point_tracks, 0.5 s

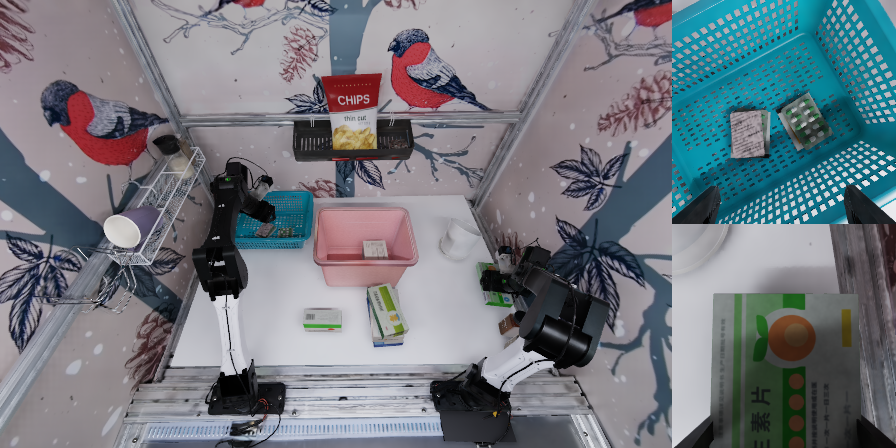R 543 202 930, 7 23 97, 99 9 -9, 74. L -260 -37 977, 21 27 94, 88 36 -30, 77. Camera 886, 0 -65 -76
0: (514.5, 282.1, 0.813)
1: (480.3, 281.6, 0.934)
2: (509.2, 284.6, 0.925)
10: (246.3, 202.4, 0.864)
11: (274.7, 218.6, 0.963)
12: (253.2, 209.2, 0.992)

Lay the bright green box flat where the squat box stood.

0: (511.0, 286.1, 0.827)
1: (478.1, 284.9, 0.947)
2: (504.9, 287.4, 0.941)
10: (246.3, 202.4, 0.865)
11: (274.7, 218.5, 0.963)
12: (253.2, 209.2, 0.992)
